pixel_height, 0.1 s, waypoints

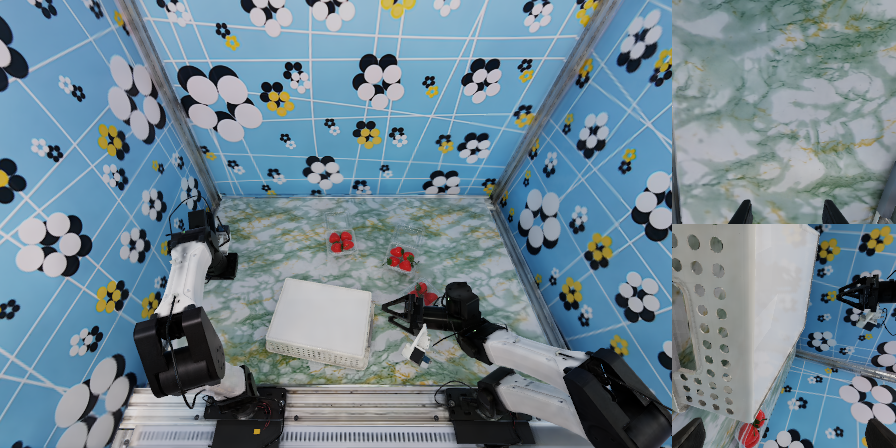R 140 755 308, -93 29 22, -31 -95 -3, 88. L -321 733 417, -8 97 24, 100 7 4, 40. Camera 885, -1 77 63, 100 1 0

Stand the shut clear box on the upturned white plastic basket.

R391318126489498499504 L225274153500501500501
